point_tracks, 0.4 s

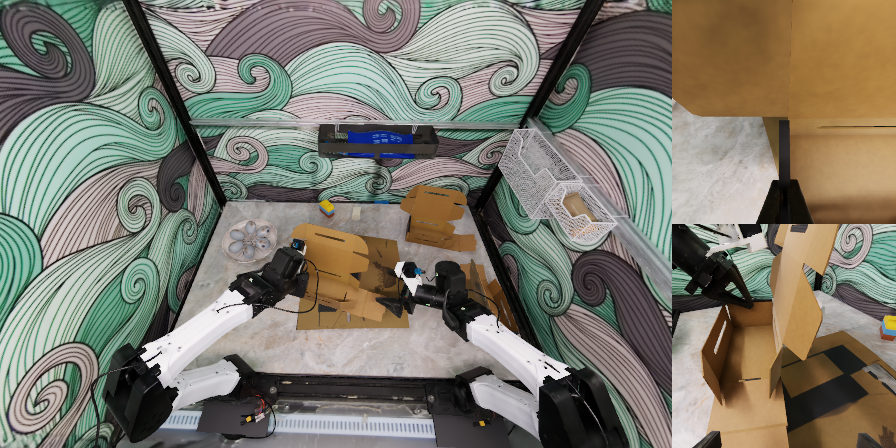R 143 179 790, -84 -8 54, 44 -68 58, 93. L -111 155 817, 19 1 98, 95 23 -19, 6. Camera 882, -1 -65 -76
0: (428.0, 295.4, 0.725)
1: (378.7, 302.8, 0.757)
2: (391.9, 271.0, 0.823)
10: (283.4, 284.1, 0.699)
11: (302.8, 277.1, 0.815)
12: (294.9, 274.9, 0.819)

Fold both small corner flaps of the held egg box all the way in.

0: (423.1, 295.1, 0.717)
1: (374.7, 308.0, 0.742)
2: (384.3, 274.0, 0.812)
10: (283.3, 283.5, 0.696)
11: (302.3, 275.8, 0.812)
12: (295.7, 274.0, 0.816)
